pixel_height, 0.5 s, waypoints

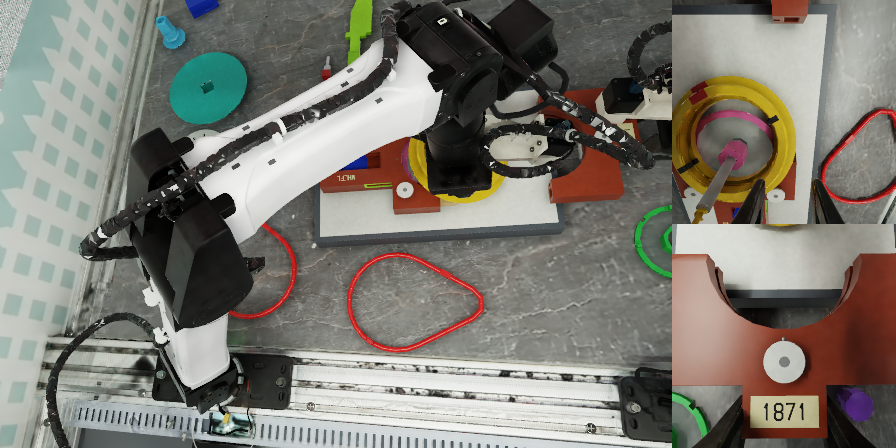R 261 655 315, -52 86 1, 0 -1 100, 50. L 39 589 254, 9 100 0, -1 0 -100, 29. Camera 712, -19 93 32, 98 20 0

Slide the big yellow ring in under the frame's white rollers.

R632139057500500500460 L463174119503500501499
